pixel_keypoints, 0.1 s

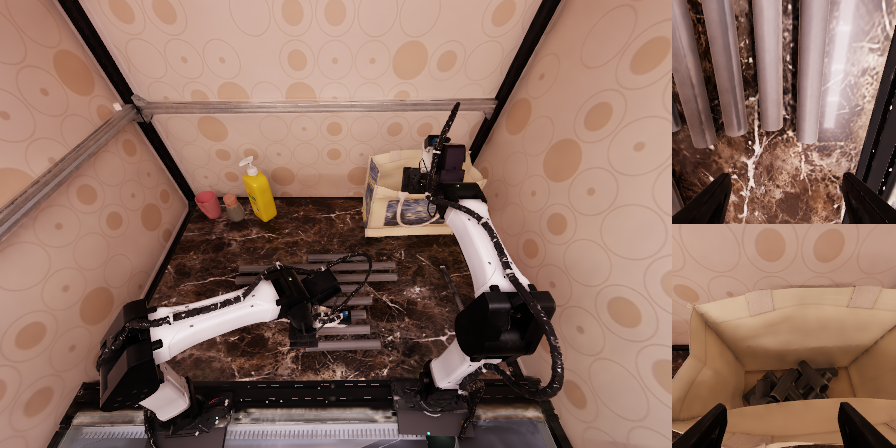R 243 -139 725, 1 -35 94, 100 1 -1, 79. L -73 279 666, 8 62 78, 2 78 -62, 79. Camera 795, 1 -64 -77

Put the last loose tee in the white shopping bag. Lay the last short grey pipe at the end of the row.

R597441500563429500600429500 L462631485470686482473624491
